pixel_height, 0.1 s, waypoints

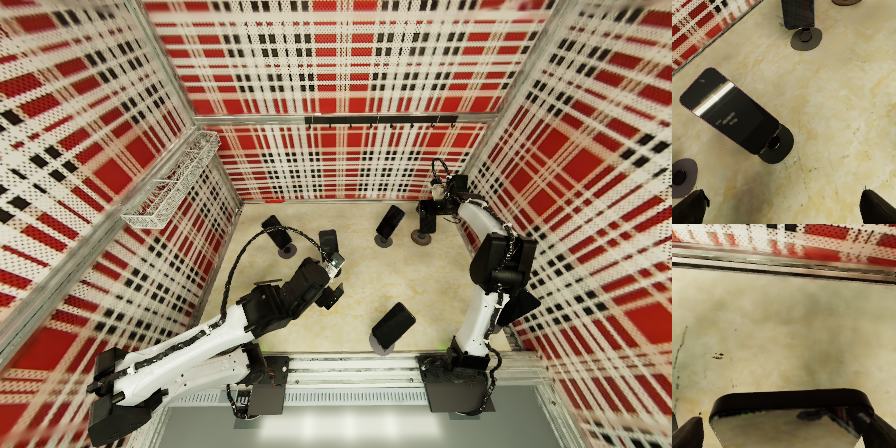R 401 646 616, -9 77 63, 99 1 12, 93. L -27 569 270, 39 61 69, 72 27 -64, 93. Camera 799, 0 77 63, 100 0 0

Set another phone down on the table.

R434205207499509501501 L328274231501500500501
